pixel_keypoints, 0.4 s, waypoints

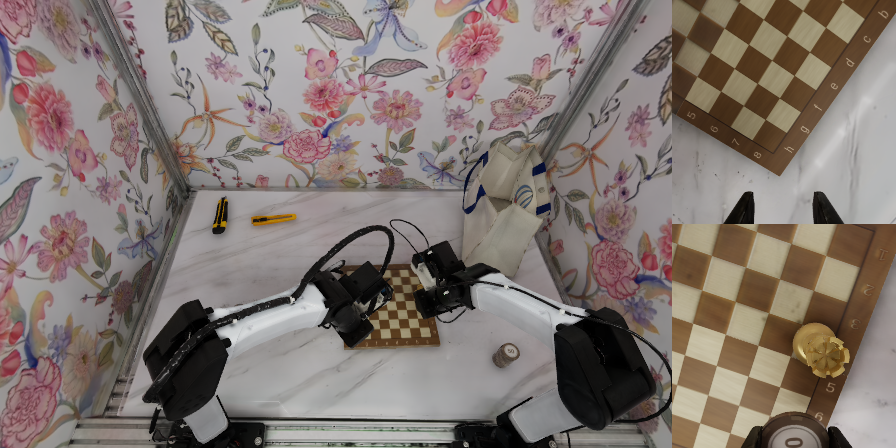R 225 201 898, -12 37 92, 94 -26 22, 38. L 44 240 819, 23 49 84, 58 62 -52, 35. Camera 888, 0 -64 -77

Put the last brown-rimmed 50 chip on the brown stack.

R676644375644652402664655382 L544598550562633543546604546
